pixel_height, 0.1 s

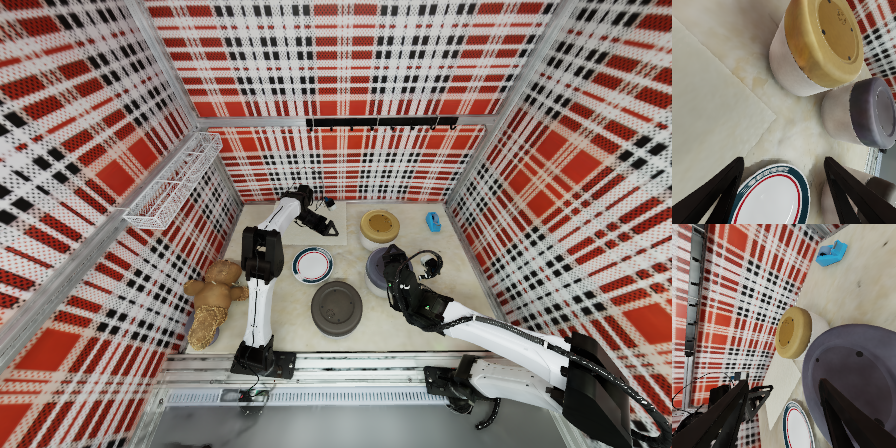R 194 586 348, 12 32 94, 36 87 -34, 71. L -29 680 524, 67 74 0, 54 -49 -68, 85. Camera 796, 0 77 64, 100 1 0

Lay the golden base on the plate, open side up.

R397241188469497497521 L341225118530522475502
